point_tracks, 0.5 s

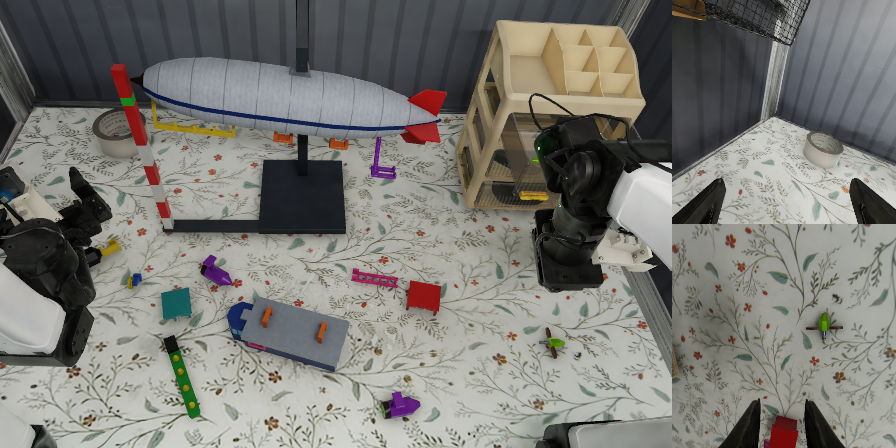R 294 68 686, 17 49 86, -7 87 -48, 29. L -411 -47 712, -47 -72 51, 88 -45 17, 88. Camera 696, 5 -63 -78
0: (574.4, 232.6, 0.583)
1: (550.8, 258.3, 0.698)
2: (555.9, 291.3, 0.674)
10: (59.9, 254.4, 0.650)
11: (80.8, 173.7, 0.721)
12: (5.9, 207.2, 0.703)

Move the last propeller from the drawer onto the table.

0: (605.3, 123.8, 0.539)
1: (568.0, 161.6, 0.658)
2: (572.9, 195.1, 0.639)
10: (59.9, 254.4, 0.650)
11: (80.7, 173.7, 0.721)
12: (5.9, 207.2, 0.703)
